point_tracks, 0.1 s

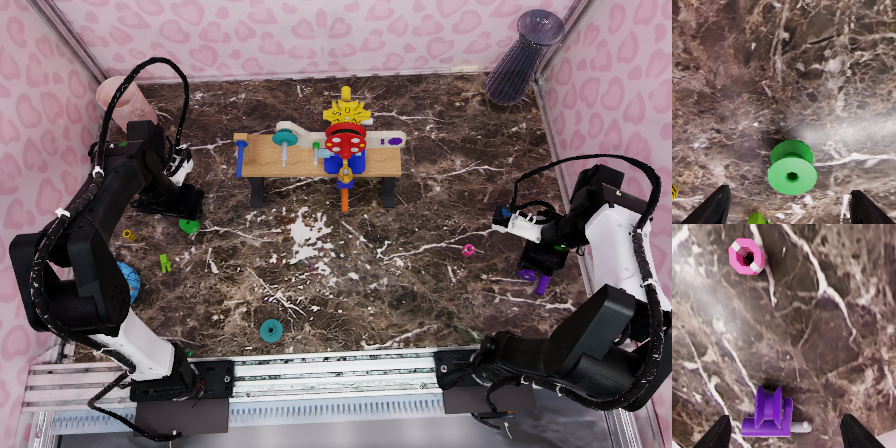R 395 53 825, -9 30 95, 46 -83 31, 69. L -337 -28 880, 1 30 95, 99 14 -5, 73. Camera 879, 0 -34 -94
0: (565.1, 233.7, 0.711)
1: (521.4, 268.7, 0.812)
2: (534.9, 231.6, 0.839)
10: (158.8, 190.3, 0.766)
11: (202.6, 214.4, 0.877)
12: (161.7, 208.3, 0.882)

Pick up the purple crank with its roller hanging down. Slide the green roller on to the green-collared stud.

0: (571.4, 243.4, 0.715)
1: (532.5, 279.8, 0.814)
2: (547.0, 243.2, 0.841)
10: (160.8, 194.1, 0.772)
11: (203.5, 219.9, 0.882)
12: (162.7, 213.8, 0.887)
